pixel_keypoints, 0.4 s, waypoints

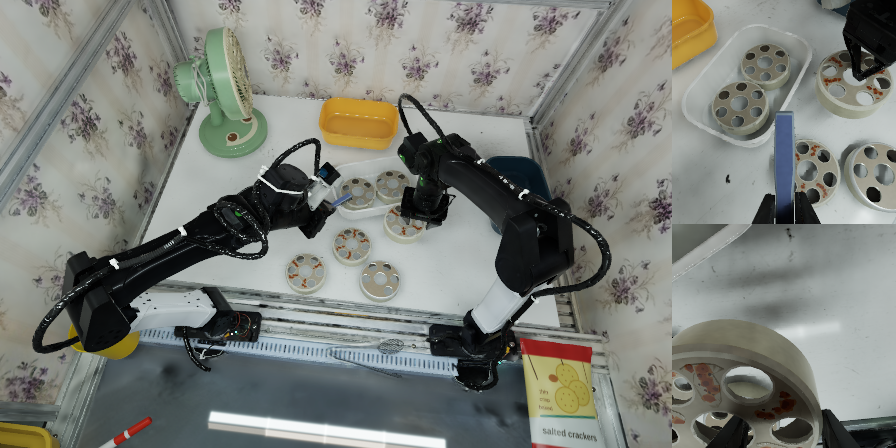R 200 -3 889, 1 53 85, 96 22 -15, 40. L -16 -35 807, 62 -11 78, 62 69 -39, 10. Camera 894, 0 -49 -87

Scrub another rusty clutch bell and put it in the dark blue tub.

R590425495575473490583468505 L457482501498480503493470498
